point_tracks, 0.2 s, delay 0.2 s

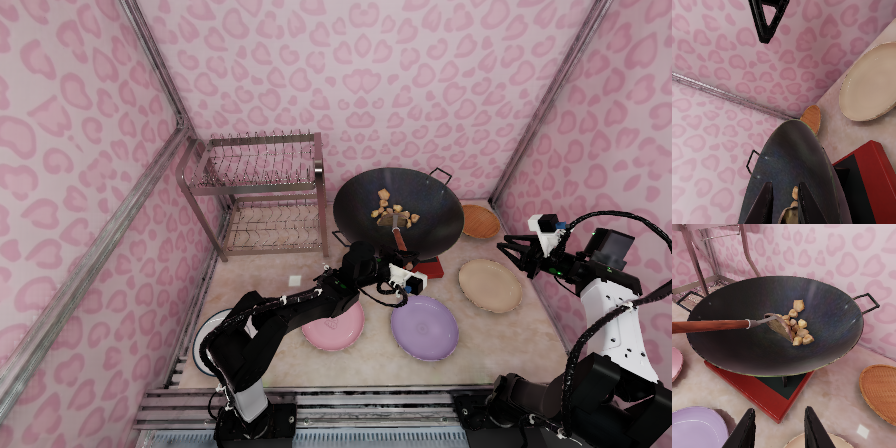R 430 49 709, -61 -36 70, 76 -49 42, 30. L 208 89 741, 92 -24 32, 10 92 39, 18. Camera 871, -3 -66 -75
0: (561.9, 265.0, 0.624)
1: (500.8, 248.4, 0.698)
2: (510.8, 238.2, 0.719)
10: (375.0, 270.9, 0.703)
11: (414.6, 263.8, 0.748)
12: (414.6, 251.3, 0.733)

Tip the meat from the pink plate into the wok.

0: (561.9, 265.0, 0.624)
1: (500.7, 248.6, 0.698)
2: (511.0, 238.0, 0.719)
10: (381.8, 260.2, 0.666)
11: (419.9, 250.8, 0.719)
12: (419.7, 243.5, 0.714)
